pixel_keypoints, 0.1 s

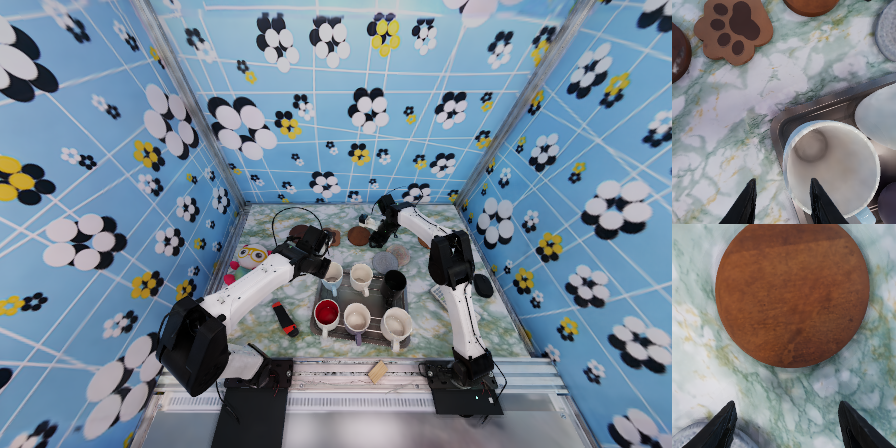R 178 72 924, -24 50 83, 53 -65 54, 71. L -56 148 737, 20 26 94, 89 34 -28, 39. Camera 798, -1 -64 -77

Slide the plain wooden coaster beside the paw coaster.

R549506520534534523541517514 L474557500491565502478558498
